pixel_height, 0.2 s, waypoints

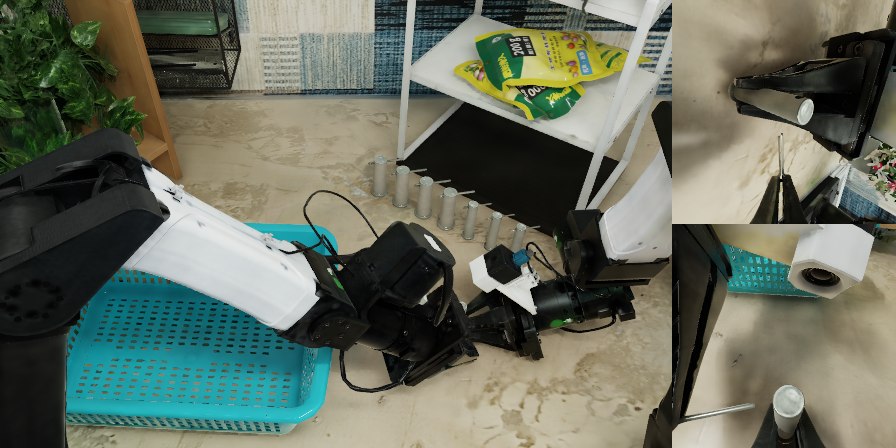R 139 692 487, -94 34 -3, -3 0 100, 13. L 137 657 427, 70 69 19, 69 -72 11, 5. Camera 713, -1 72 69, 100 2 0

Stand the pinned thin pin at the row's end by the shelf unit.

R459329018500500498487 L473347066501500494495
